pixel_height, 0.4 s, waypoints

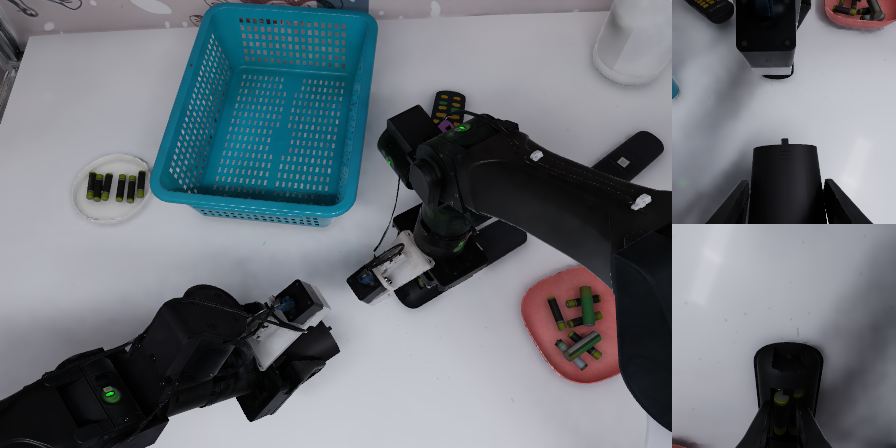R 94 687 296, -4 100 -5, -51 2 86, 16. L -61 646 190, 63 67 39, 54 -1 -84, 50. Camera 724, -3 88 47, 100 3 0

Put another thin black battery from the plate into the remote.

R432270046505503494499 L301347077500500500498
